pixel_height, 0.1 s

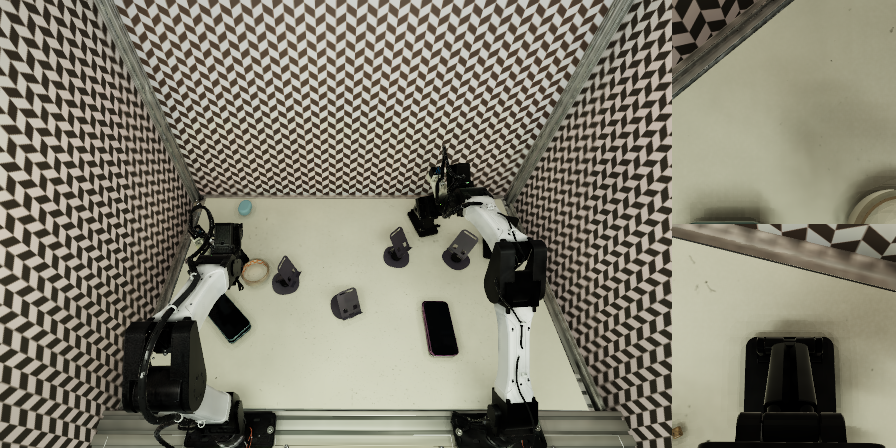R 304 796 716, -17 78 60, 97 2 26, 93. L -328 770 481, -49 72 48, 71 1 70, 93. Camera 905, 0 78 63, 100 0 0

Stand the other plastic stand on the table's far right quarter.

R436193170504500500501 L215265135500500500501
